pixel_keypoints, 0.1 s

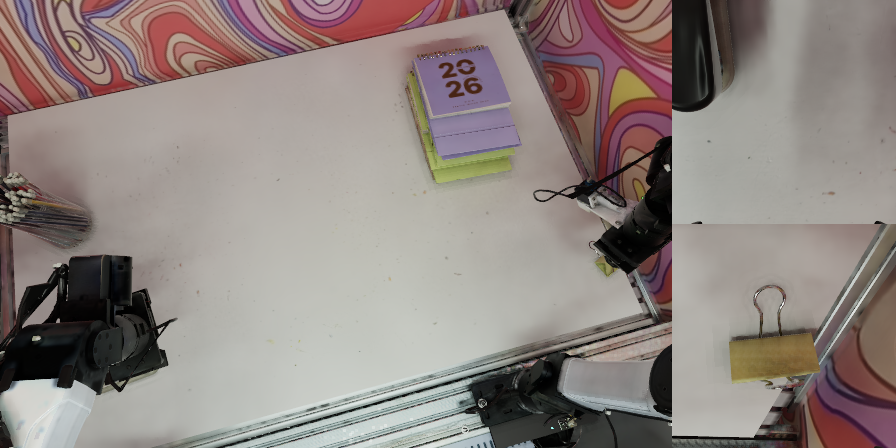R 495 41 728, 31 38 87, 78 -63 0, 66. L -292 165 662, -14 17 97, -33 -94 11, 67. Camera 790, 0 -29 -96

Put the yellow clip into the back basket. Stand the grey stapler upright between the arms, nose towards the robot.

R814496500770561500811511500 L280693511299655512312741492
